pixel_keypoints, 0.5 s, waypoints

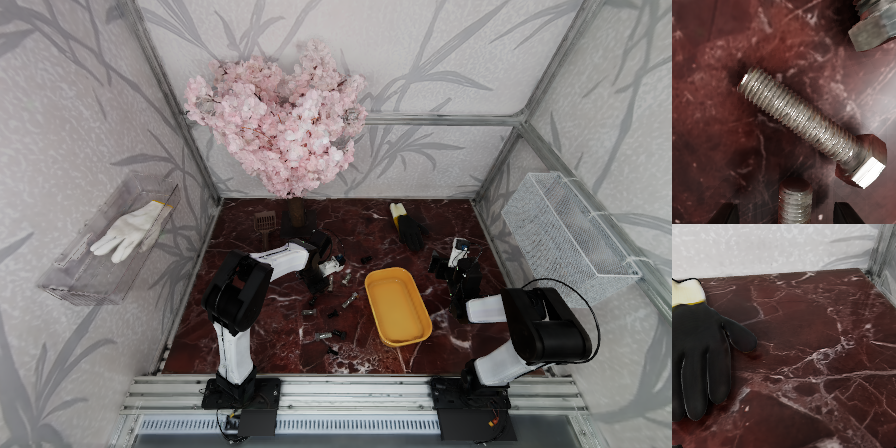R 380 108 922, 16 -50 85, 99 12 -12, 92. L -61 211 933, 13 56 82, 53 65 -54, 43. Camera 880, 1 -63 -77

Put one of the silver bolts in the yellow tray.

R620584500 L475574504487608500477584506
